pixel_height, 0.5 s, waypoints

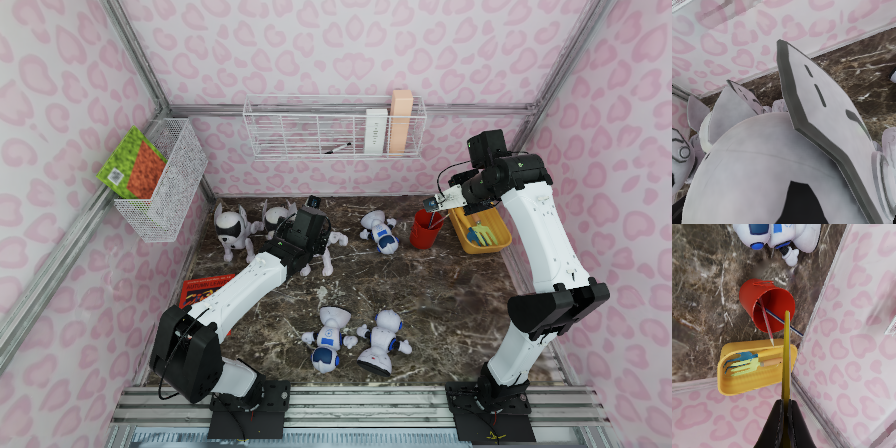R 312 568 528, -2 85 52, -28 -50 82, 6. L -108 666 504, -12 59 80, 93 34 -11, 93. Camera 884, -1 79 62, 100 1 0

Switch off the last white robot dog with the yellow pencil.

R455197312500504487494 L317202248532490524459
